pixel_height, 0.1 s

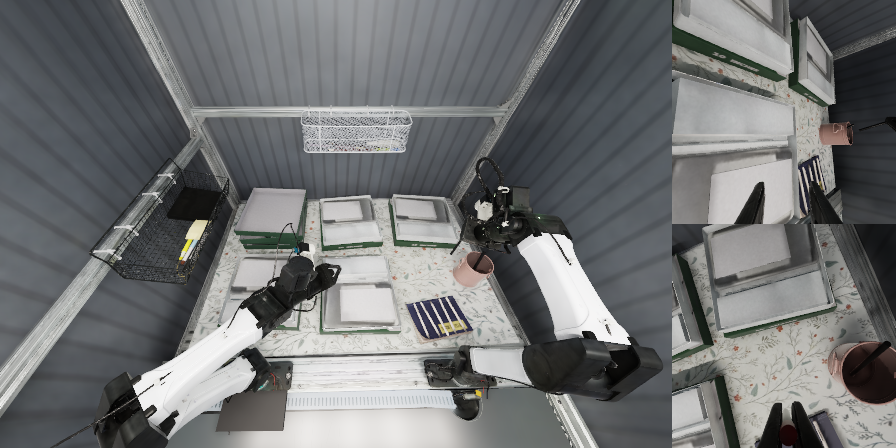R 410 545 394, 2 85 52, 95 15 -28, 6. L -8 596 297, 61 50 62, 63 -77 0, 27. Camera 798, 0 78 63, 100 1 0

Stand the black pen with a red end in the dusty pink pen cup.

R485239239502514486494 L333268214502496498501
